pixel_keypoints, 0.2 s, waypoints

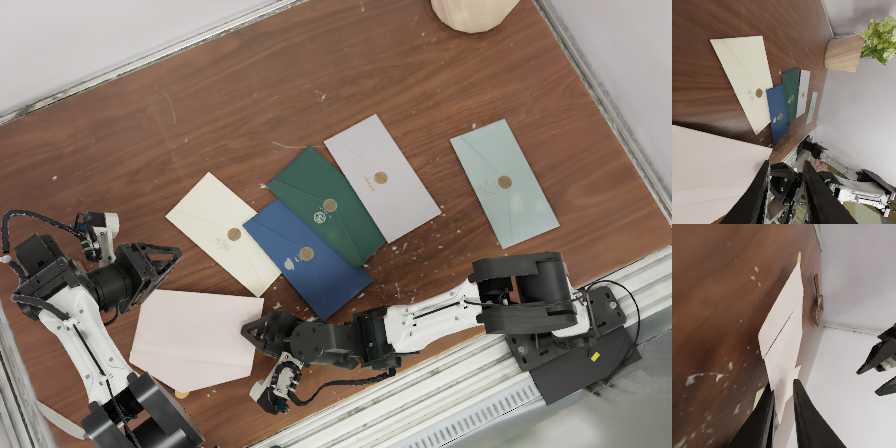R -132 175 1337, -81 -4 58, -53 -38 -76, 19. L -253 56 1270, 66 -29 69, 47 -55 -69, 35. Camera 1398, 0 -29 -96

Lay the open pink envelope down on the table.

R486690519434680518419669515 L268596500342540499329570501
